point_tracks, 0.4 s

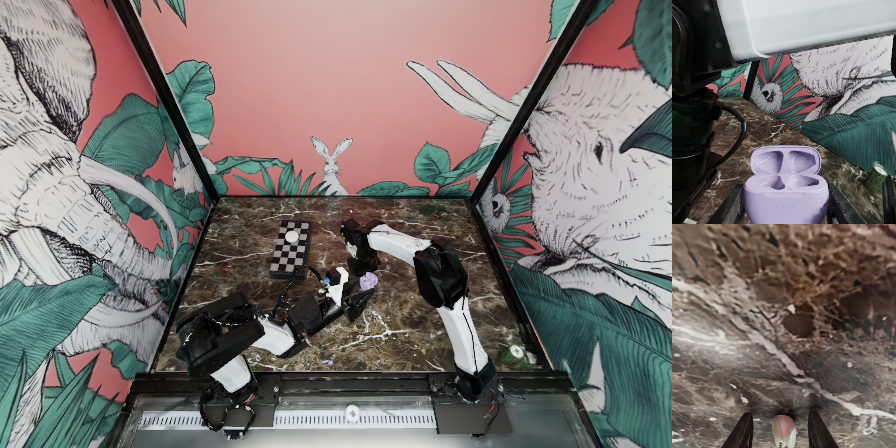R 93 179 970, 0 64 77, 91 -33 27, 33. L 78 171 746, 83 -48 30, 51 41 -76, 49. Camera 880, 1 -63 -77
0: (364.8, 256.0, 0.877)
1: (355.3, 277.2, 0.963)
2: (368.5, 271.5, 0.977)
10: (327.8, 311.7, 0.710)
11: (372.0, 294.1, 0.720)
12: (357.2, 279.4, 0.772)

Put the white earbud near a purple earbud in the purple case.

0: (365.4, 257.2, 0.880)
1: (355.9, 278.4, 0.965)
2: (369.1, 272.7, 0.979)
10: (327.8, 311.7, 0.711)
11: (367.3, 289.4, 0.736)
12: (361.5, 283.7, 0.757)
